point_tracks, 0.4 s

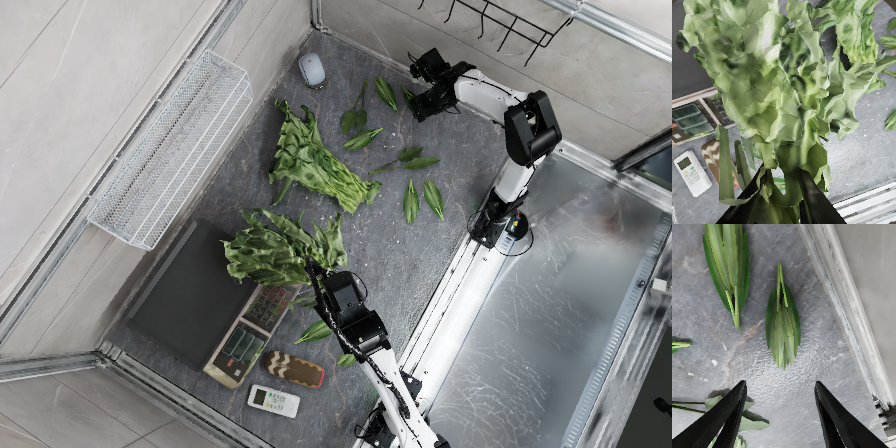R 262 -332 1354, -9 5 99, 88 -46 10, 71. L -18 158 1086, -33 -16 93, 77 -62 17, 27. Camera 1312, 0 -22 -98
0: (439.0, 95.9, 1.235)
1: (412.8, 116.3, 1.349)
2: (439.9, 102.6, 1.359)
10: (346.5, 309.4, 0.974)
11: (335.9, 285.7, 1.090)
12: (320.4, 298.7, 1.082)

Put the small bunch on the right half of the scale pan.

0: (439.0, 95.9, 1.235)
1: (413.0, 116.3, 1.350)
2: (439.7, 102.7, 1.359)
10: (295.1, 311.2, 0.971)
11: (291.7, 286.3, 1.086)
12: (277.3, 296.1, 1.081)
